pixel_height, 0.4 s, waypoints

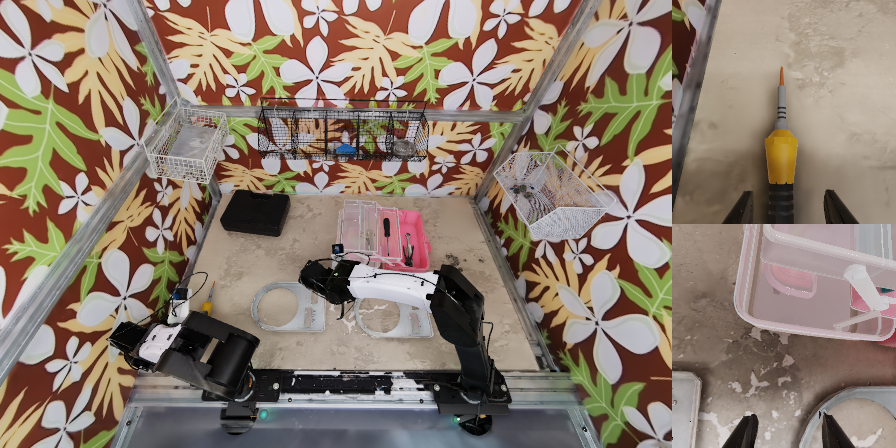R 43 766 404, 16 79 59, 98 -21 1, 36. L -397 793 302, 1 66 75, 100 -1 -1, 43. Camera 865, 1 77 63, 100 -1 0

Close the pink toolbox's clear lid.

R330261092512503473501 L197315071500500500501
